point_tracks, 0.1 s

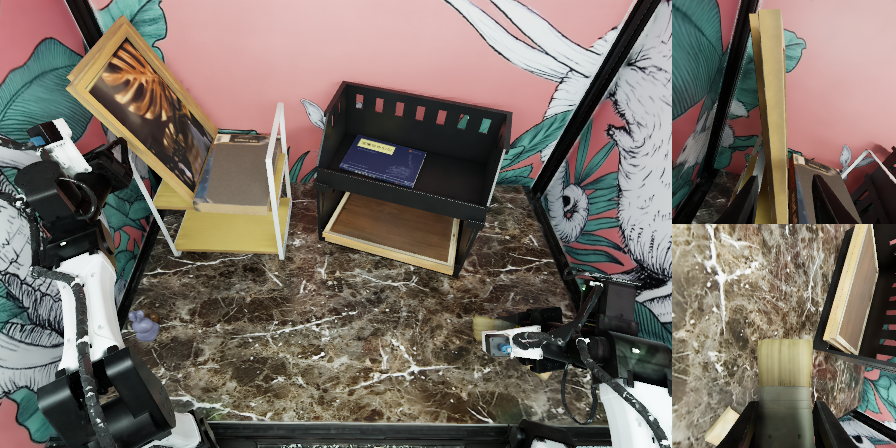R 317 197 720, -36 9 93, -3 -100 8, 37. L -408 -139 712, 1 -79 62, 92 -24 -31, 39. Camera 880, 0 -63 -77
0: (567.7, 343.6, 0.609)
1: (509.3, 346.6, 0.718)
2: (507.3, 314.9, 0.722)
10: (85.6, 196.8, 0.638)
11: (124.1, 142.8, 0.703)
12: (100.2, 152.5, 0.721)

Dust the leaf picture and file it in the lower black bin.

0: (567.7, 343.5, 0.609)
1: (508.6, 336.2, 0.719)
2: (508.0, 325.1, 0.721)
10: (88.2, 197.7, 0.648)
11: (128.5, 145.9, 0.715)
12: (105.3, 155.7, 0.735)
